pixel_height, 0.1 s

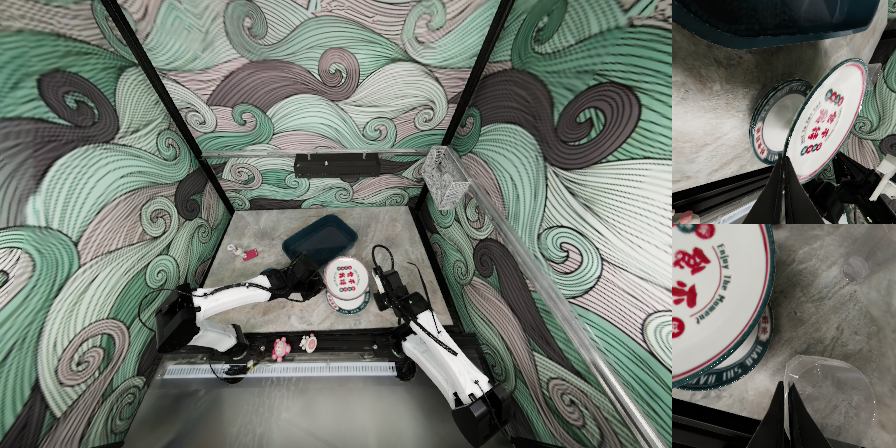R 177 791 308, -9 86 49, 93 -10 35, 7. L -57 771 330, 54 79 28, 70 -61 37, 4. Camera 894, -1 76 65, 100 1 0

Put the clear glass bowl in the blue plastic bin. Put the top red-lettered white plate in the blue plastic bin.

R382294103500500500493 L317281134496508506496
